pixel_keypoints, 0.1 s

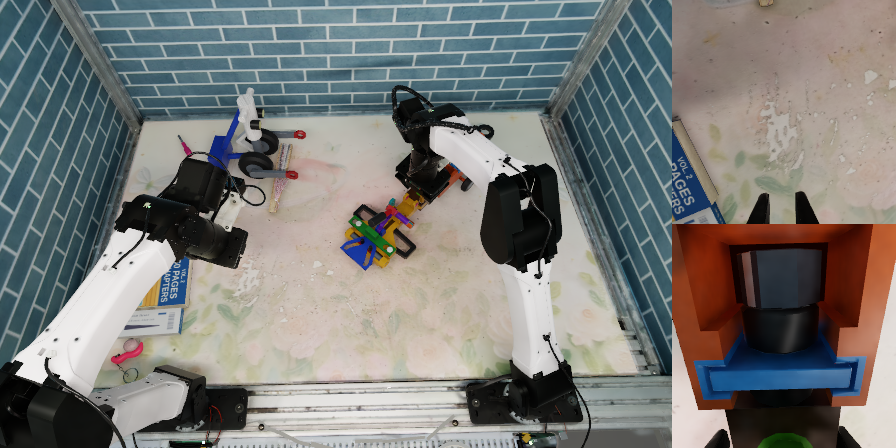R 193 -74 951, 11 42 90, 70 61 -37, 58. L -191 46 756, 12 21 97, 95 25 -17, 16. Camera 833, -1 -51 -86

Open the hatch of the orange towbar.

R590394462572427465597454467 L368521500406542499387533501
